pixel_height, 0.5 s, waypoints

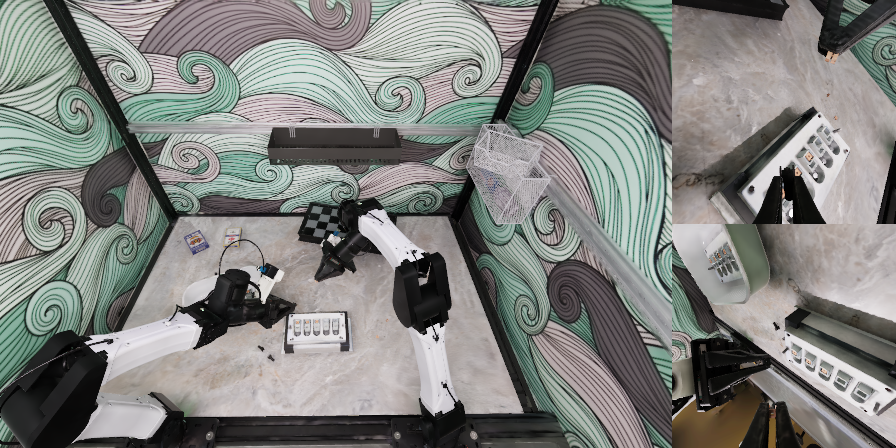R -39 683 459, -66 68 -33, 73 68 -6, 6. L -117 730 393, 76 54 37, 64 -48 -60, 8. Camera 854, 1 72 69, 100 -1 0

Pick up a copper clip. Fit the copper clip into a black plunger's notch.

R319277171500500500494 L304293154523537483492
